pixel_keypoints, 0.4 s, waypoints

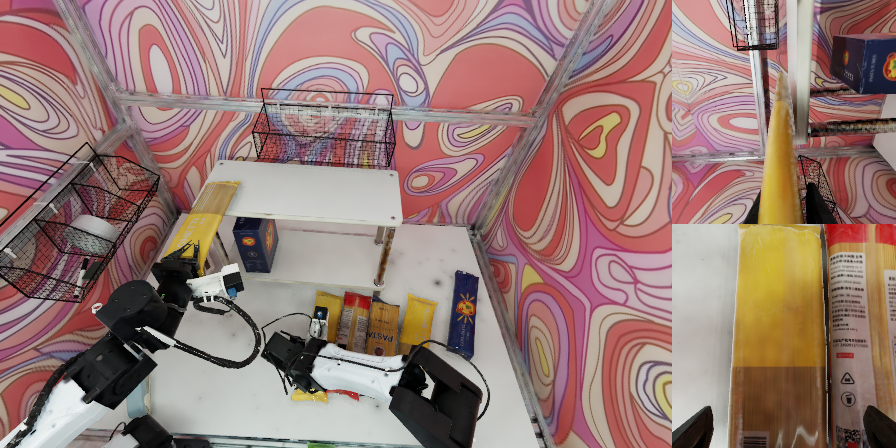R -41 321 795, 10 12 99, 98 13 -11, 93. L -284 51 617, 4 -71 70, -7 70 71, 21. Camera 861, 2 -68 -74

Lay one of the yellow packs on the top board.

R475705503462672504507685502 L351574572376510549374501575
